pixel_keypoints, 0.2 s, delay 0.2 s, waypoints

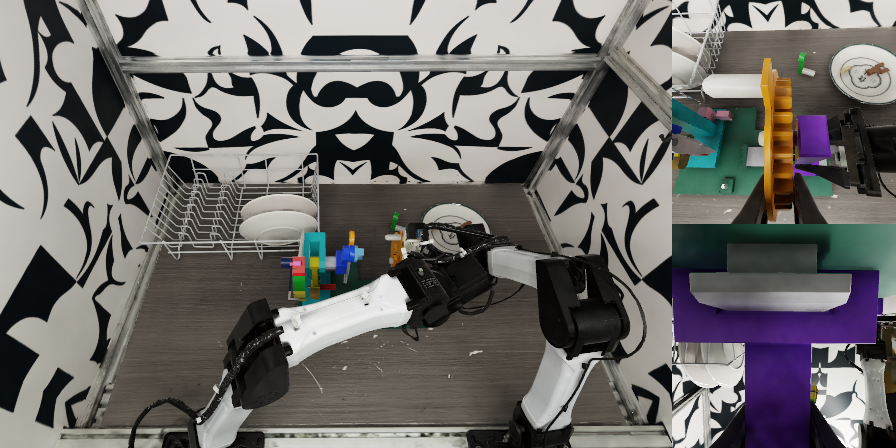R 165 140 905, -93 25 27, 2 78 -63, 36. L 140 97 782, -5 -18 98, 100 0 5, 15. Camera 887, 1 -63 -78

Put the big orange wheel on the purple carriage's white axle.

R620572500567577495570600505 L584594496576570498565570500
